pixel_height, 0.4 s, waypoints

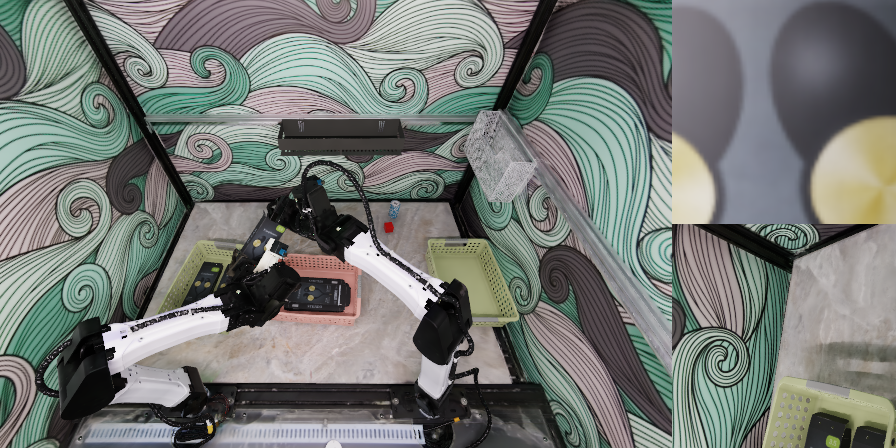R -149 549 511, -66 41 63, 62 77 14, 65. L -238 636 428, -44 18 88, 61 78 14, 70. Camera 883, 0 76 65, 100 1 0

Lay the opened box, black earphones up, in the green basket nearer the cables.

R281212335500499500494 L248258247499500499496
